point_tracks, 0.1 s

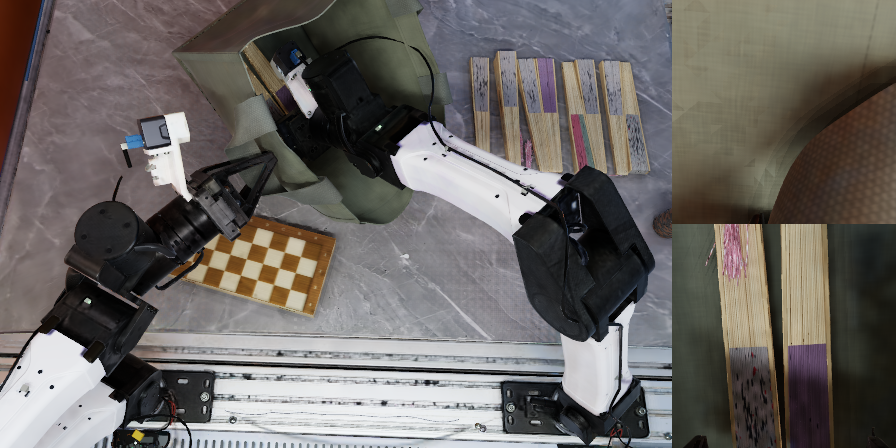R -55 -165 815, -51 -29 81, 74 -63 24, 72. L -83 -69 619, 73 -64 23, 44 18 -88, 18. Camera 817, -1 -31 -95
0: (340.5, 125.6, 0.717)
1: (275.6, 131.9, 0.804)
2: (321.9, 96.1, 0.825)
10: (178.7, 231.2, 0.591)
11: (268.4, 164.2, 0.602)
12: (257.5, 161.4, 0.636)

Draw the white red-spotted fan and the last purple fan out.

0: (333.0, 123.1, 0.722)
1: (266.6, 126.6, 0.804)
2: (313.4, 91.0, 0.827)
10: (178.5, 231.0, 0.591)
11: (265.5, 163.3, 0.610)
12: (259.8, 161.8, 0.628)
